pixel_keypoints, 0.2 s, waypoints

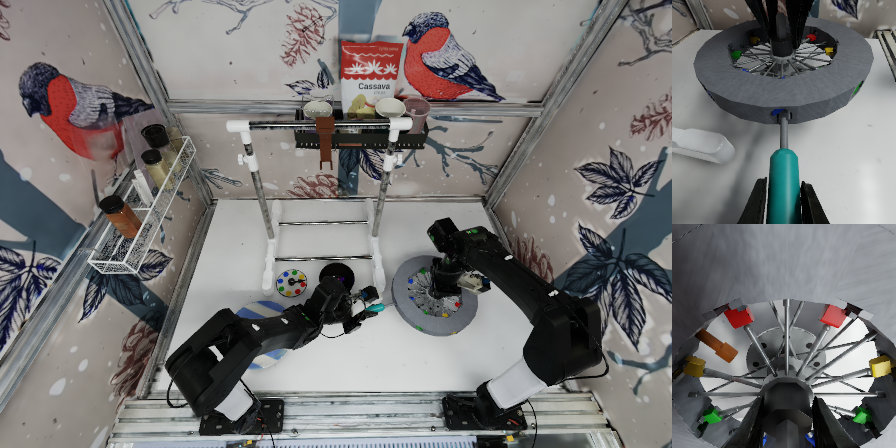R 288 187 839, -2 62 79, -13 78 -62, 32. L 101 238 820, 85 10 52, 26 78 -56, 21. Camera 894, 1 -63 -77

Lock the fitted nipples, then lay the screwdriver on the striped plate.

R614566500599592488601602512 L501638492536630512534620492
